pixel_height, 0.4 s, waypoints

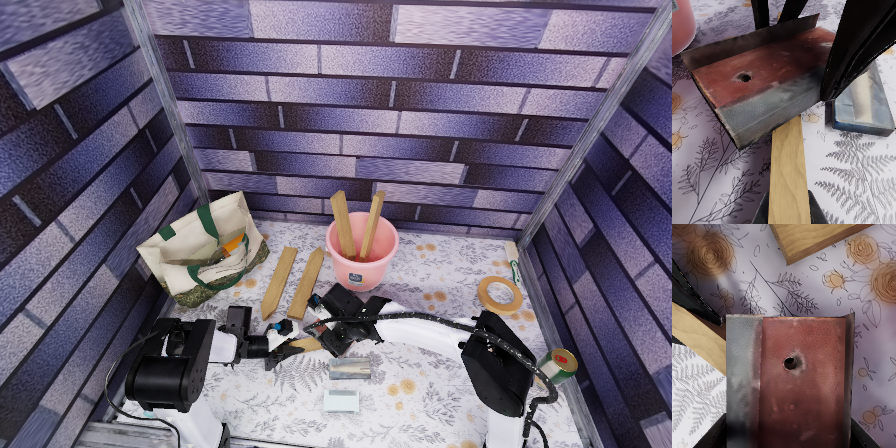R -4 819 387, -34 91 26, 64 2 77, 62. L -96 857 376, 88 43 20, 22 0 -98, 18. Camera 885, 0 71 70, 100 -1 0

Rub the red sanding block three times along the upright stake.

R330339062500498495481 L299348023499500502482
